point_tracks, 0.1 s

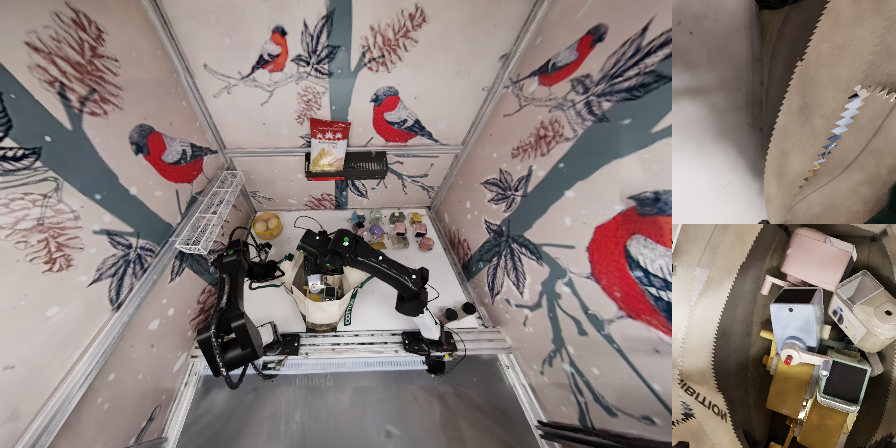R -58 161 677, -27 41 87, 96 3 29, 84. L -225 203 761, 53 32 79, 84 -32 -43, 10. Camera 884, 0 -65 -76
0: (327.8, 260.9, 0.572)
1: (305.4, 269.3, 0.662)
2: (333.8, 268.2, 0.692)
10: (254.7, 270.3, 0.666)
11: (283.2, 273.3, 0.754)
12: (277.8, 274.9, 0.767)

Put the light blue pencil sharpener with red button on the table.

0: (325.4, 261.4, 0.562)
1: (301.8, 267.4, 0.652)
2: (330.5, 267.6, 0.684)
10: (254.7, 270.3, 0.667)
11: (282.7, 273.5, 0.755)
12: (278.3, 274.8, 0.766)
